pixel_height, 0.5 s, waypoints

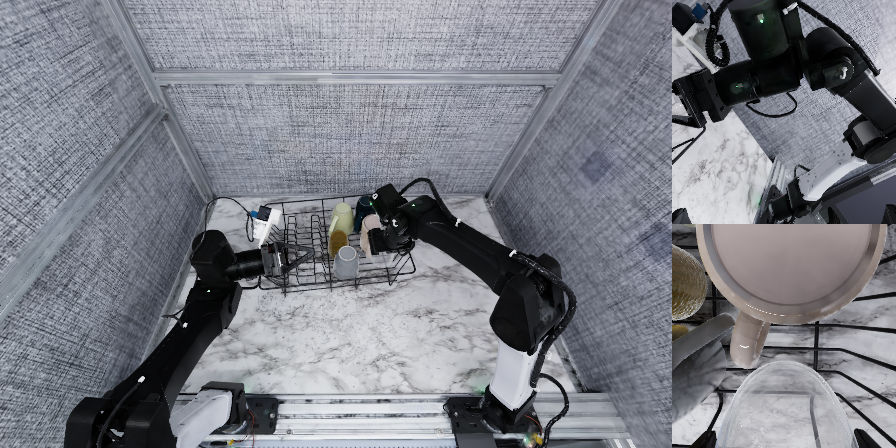R 138 641 446, -8 94 33, 99 3 16, 65. L -63 486 324, 97 0 23, 13 -82 -56, 95. Camera 795, 0 77 64, 100 0 0

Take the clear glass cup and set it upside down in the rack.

R385252132498502496459 L307253309500500500501
